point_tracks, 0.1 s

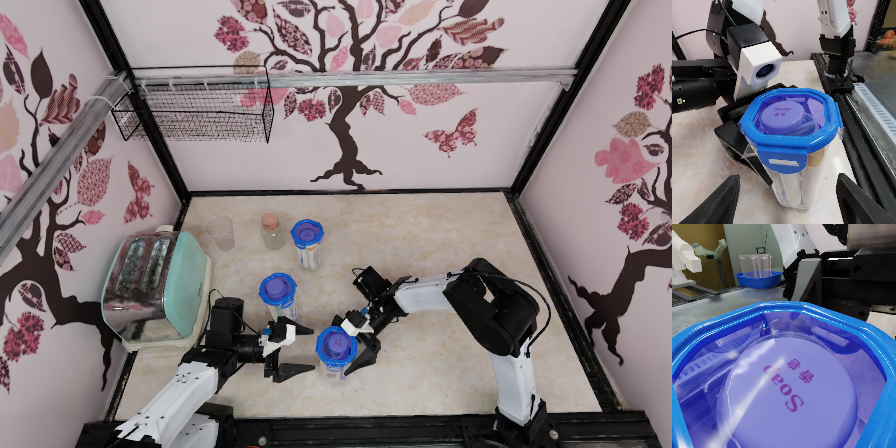R 1 295 773, -74 60 -31, -66 -56 50, 76. L -59 268 744, 97 9 21, 6 80 -59, 72. Camera 875, -1 -64 -77
0: (374.8, 320.1, 0.810)
1: (351.3, 373.6, 0.749)
2: (322.7, 341.1, 0.797)
10: (250.6, 348.7, 0.718)
11: (308.5, 371.8, 0.717)
12: (307.9, 328.1, 0.771)

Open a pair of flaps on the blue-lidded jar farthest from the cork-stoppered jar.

0: (374.7, 320.0, 0.810)
1: (349.4, 371.5, 0.752)
2: (324.4, 343.0, 0.794)
10: (258.7, 341.0, 0.728)
11: (314.0, 368.8, 0.718)
12: (316.2, 326.2, 0.777)
